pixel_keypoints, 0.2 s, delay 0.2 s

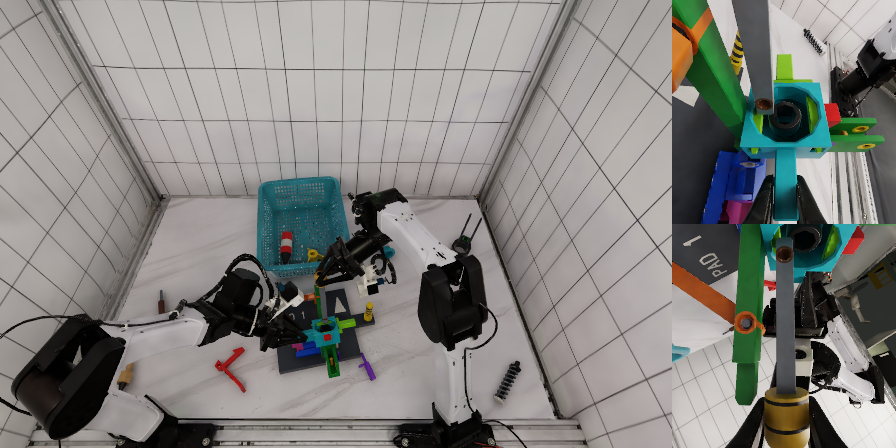R -34 118 771, -79 60 9, 17 35 -92, 27. L -80 259 801, 88 37 30, 18 33 -93, 14. Camera 886, 0 -65 -76

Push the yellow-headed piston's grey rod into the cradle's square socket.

R529532492484574480486586494 L417644500466670508465663492
